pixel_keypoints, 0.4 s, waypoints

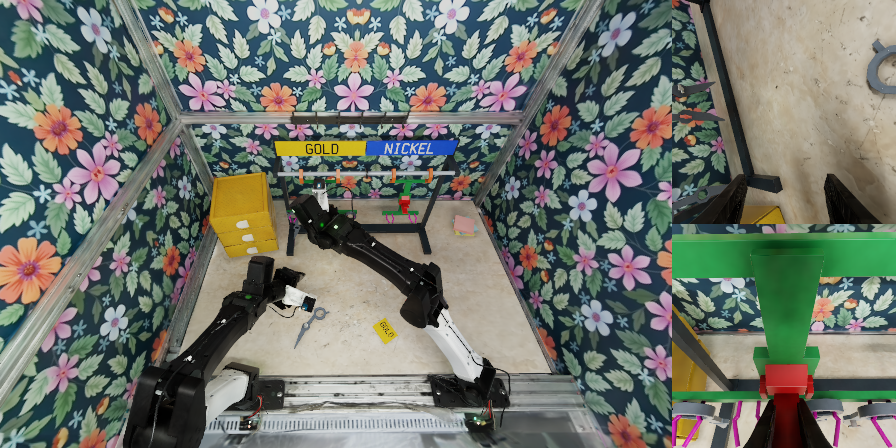R -47 -52 864, -2 -42 91, 100 0 2, 16. L -114 184 848, 51 0 86, -30 94 18, 52. Camera 886, 0 -63 -77

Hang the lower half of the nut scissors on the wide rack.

R484499503482475503489475503 L450594524467635474479597526
